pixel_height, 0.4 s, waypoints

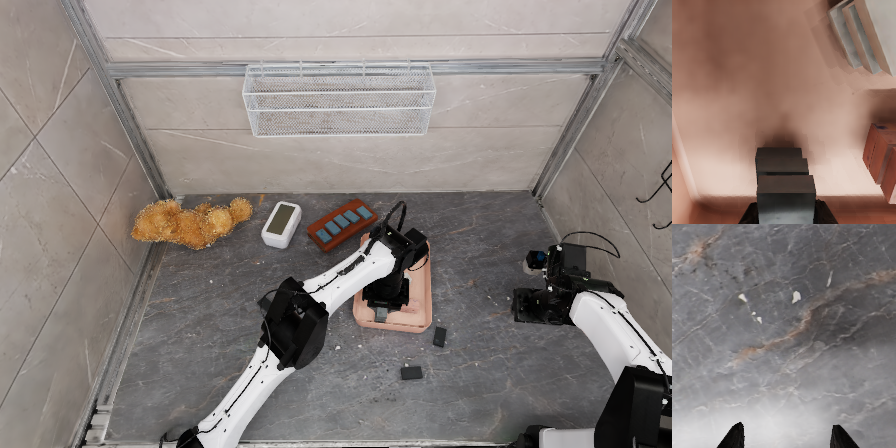R 417 791 422, 4 92 38, 100 0 -10, 44. L 107 844 458, 0 100 -1, 99 0 -13, 24. Camera 885, 0 76 65, 100 1 0

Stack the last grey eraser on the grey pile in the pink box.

R525310093500500500501 L382307044499499501487
